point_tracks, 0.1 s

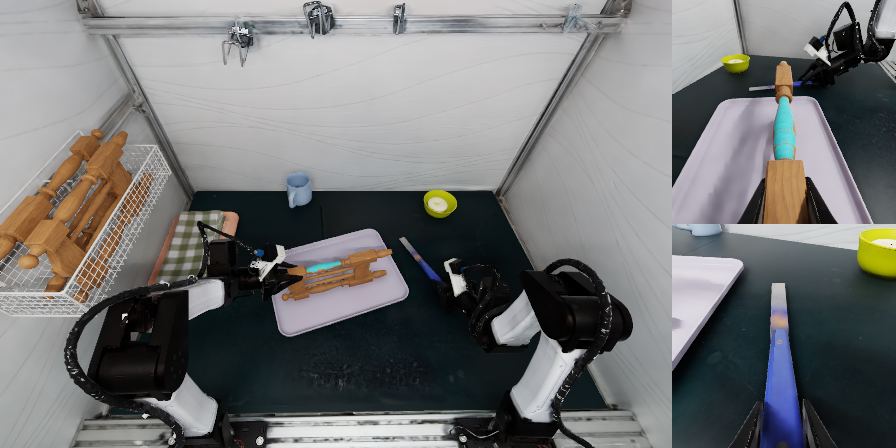R 301 168 878, -40 -36 84, 90 -34 28, 27. L -102 126 765, 94 -5 34, 26 74 -62, 26. Camera 795, 0 -64 -77
0: (471.0, 305.7, 0.777)
1: (432.6, 284.5, 0.872)
2: (445.4, 278.3, 0.885)
10: (247.1, 278.9, 0.725)
11: (297.8, 281.2, 0.751)
12: (294.5, 266.0, 0.779)

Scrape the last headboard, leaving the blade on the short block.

0: (474.9, 301.2, 0.755)
1: (436.0, 280.0, 0.851)
2: (447.2, 274.6, 0.863)
10: (247.1, 278.8, 0.725)
11: (297.6, 280.1, 0.753)
12: (294.7, 266.9, 0.777)
